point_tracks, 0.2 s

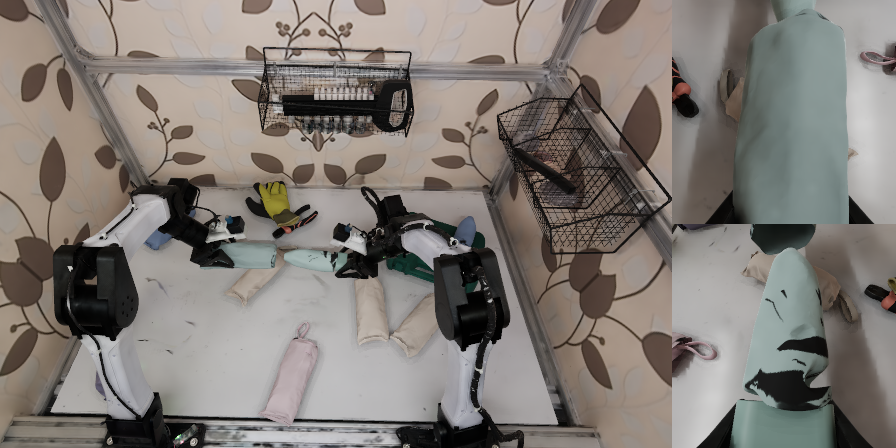R 12 102 936, -80 38 47, 6 -72 69, 52. L -256 77 927, 60 49 63, 3 77 -63, 50. Camera 885, 0 -64 -77
0: (382.2, 248.0, 0.880)
1: (340.1, 276.6, 0.911)
2: (341.6, 253.8, 0.960)
10: (191.2, 231.9, 0.851)
11: (230.0, 267.4, 0.905)
12: (234.2, 243.9, 0.949)

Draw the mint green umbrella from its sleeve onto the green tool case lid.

0: (398.6, 248.5, 0.856)
1: (354.0, 265.7, 0.908)
2: (355.5, 255.7, 0.928)
10: (181.1, 230.6, 0.854)
11: (221.5, 263.9, 0.910)
12: (224.6, 243.2, 0.951)
